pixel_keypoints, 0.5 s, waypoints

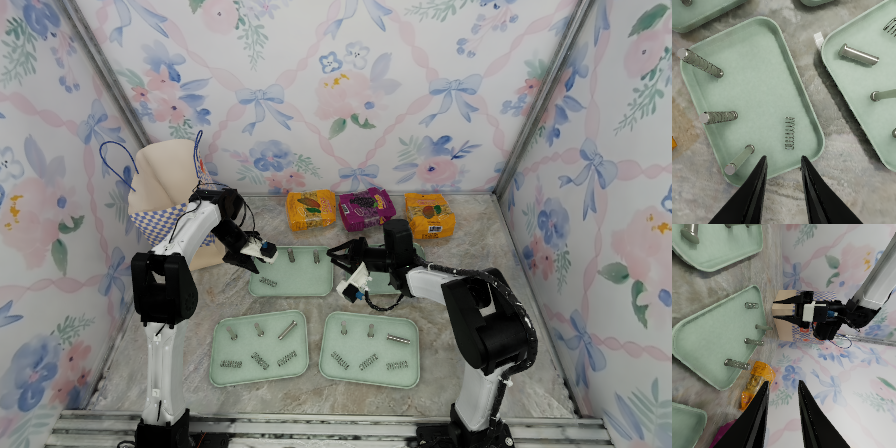R -5 84 875, -92 -3 39, -28 -64 -72, 31. L -217 116 955, 43 68 59, -39 73 -56, 35. Camera 878, -3 -64 -76

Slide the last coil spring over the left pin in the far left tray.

R543553500501558503495539497 L400521508418578499431553505
